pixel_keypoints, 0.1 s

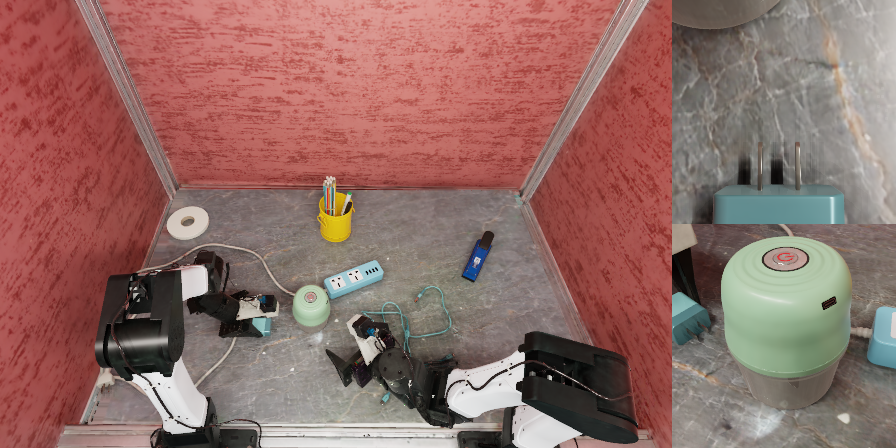R 26 252 810, -64 -32 70, 74 -51 44, 96. L -191 251 913, 55 53 64, 0 77 -64, 41. Camera 885, 1 -64 -77

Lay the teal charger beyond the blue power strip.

R552721500492698500530647500 L387622494421667497424636492
